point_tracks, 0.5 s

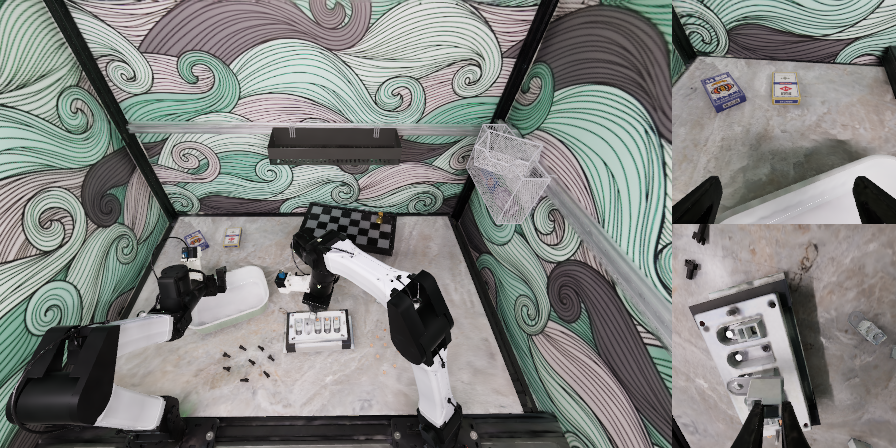R -56 224 803, -18 74 65, 20 -62 76, 13. L -382 141 888, -2 -35 94, 100 -6 0, 91. Camera 854, 1 -69 -72
0: (321.8, 279.5, 0.725)
1: (313.6, 312.0, 0.790)
2: (316.7, 301.8, 0.815)
10: (190.6, 293.9, 0.775)
11: (226.8, 270.1, 0.888)
12: (189.8, 272.2, 0.888)

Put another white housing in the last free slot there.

0: (318.5, 284.0, 0.719)
1: (308.9, 314.2, 0.788)
2: (309.5, 307.7, 0.803)
10: (190.6, 293.9, 0.775)
11: (226.8, 270.0, 0.887)
12: (189.8, 272.1, 0.888)
